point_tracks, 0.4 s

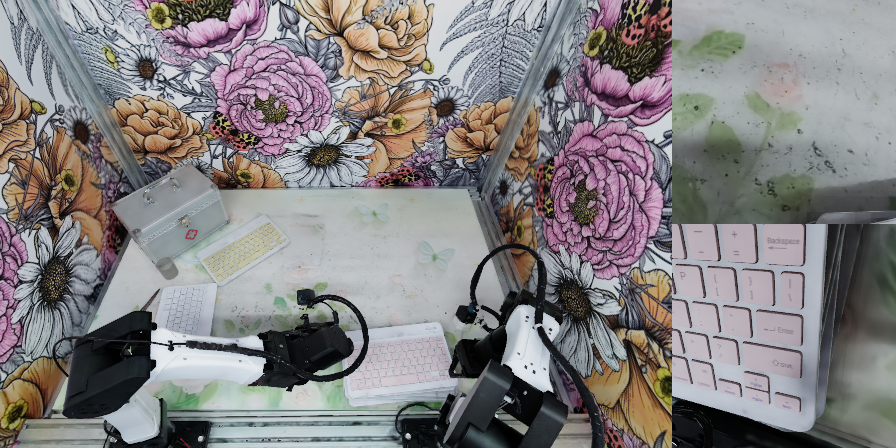R 268 316 768, -34 65 68, 94 16 32, 40. L -24 238 831, 25 -14 96, 95 -17 -28, 41. Camera 877, 0 -65 -76
0: (497.7, 349.1, 0.686)
1: (449.7, 371.7, 0.759)
2: (472.8, 372.4, 0.778)
10: (308.8, 351.9, 0.716)
11: (338.3, 325.7, 0.823)
12: (313.4, 328.2, 0.840)

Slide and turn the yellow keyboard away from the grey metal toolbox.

0: (497.7, 349.1, 0.686)
1: (449.7, 371.7, 0.759)
2: (472.7, 372.4, 0.778)
10: (297.0, 329.3, 0.736)
11: (327.3, 310.8, 0.843)
12: (303.1, 311.0, 0.859)
